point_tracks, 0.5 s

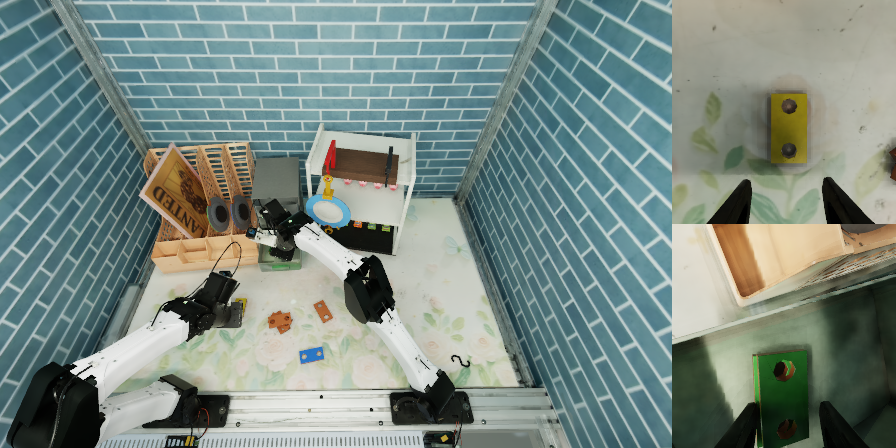R -175 77 981, -29 28 92, 20 -92 34, 45. L -301 259 874, -1 26 97, 100 -1 1, 51. Camera 894, 1 -64 -77
0: (287.0, 239.3, 0.871)
1: (279.0, 257.5, 0.970)
2: (284.3, 238.4, 0.992)
10: (215.8, 315.4, 0.758)
11: (243.7, 313.8, 0.875)
12: (219.0, 314.2, 0.874)

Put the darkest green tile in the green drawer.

0: (287.3, 238.7, 0.867)
1: (279.3, 256.8, 0.966)
2: (284.6, 237.9, 0.988)
10: (215.8, 315.3, 0.758)
11: (243.8, 313.7, 0.875)
12: (219.0, 314.1, 0.874)
